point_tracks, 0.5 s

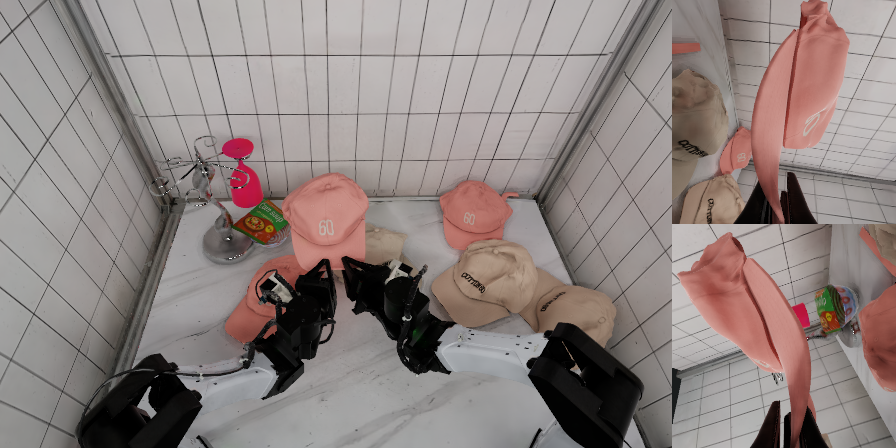R 22 85 823, -57 -55 61, -18 81 56, 12. L -22 88 819, 22 -70 68, -11 -71 -69, 10. Camera 903, 0 -64 -77
0: (383.6, 303.5, 0.750)
1: (348.2, 258.9, 0.814)
2: (345.2, 270.3, 0.832)
10: (310.5, 315.9, 0.737)
11: (324.7, 261.9, 0.809)
12: (326.5, 271.1, 0.830)

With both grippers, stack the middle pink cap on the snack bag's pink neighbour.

0: (384.1, 303.1, 0.749)
1: (348.6, 260.2, 0.817)
2: (346.6, 267.3, 0.828)
10: (310.3, 315.4, 0.735)
11: (322.7, 255.4, 0.794)
12: (327.6, 275.1, 0.839)
